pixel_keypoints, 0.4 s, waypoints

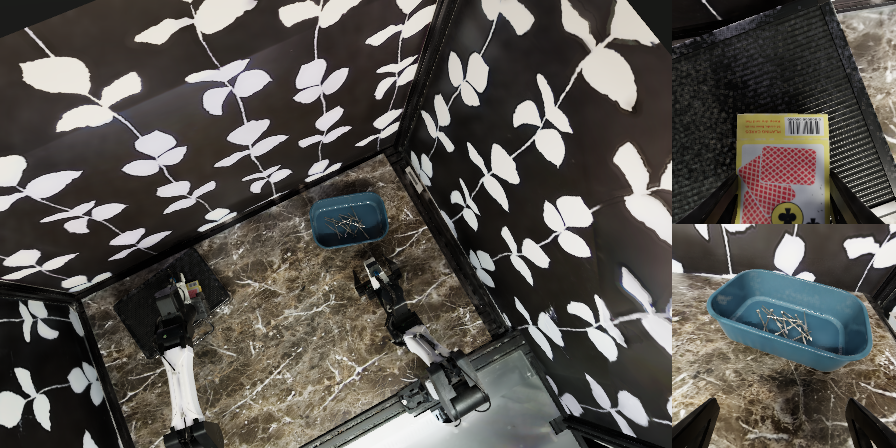R 102 128 1342, -39 -68 62, 88 -48 3, 94. L -432 228 1312, -15 -21 97, 95 -29 9, 66. Camera 1415, 1 -25 -97

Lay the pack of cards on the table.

L344636468364605470339616471
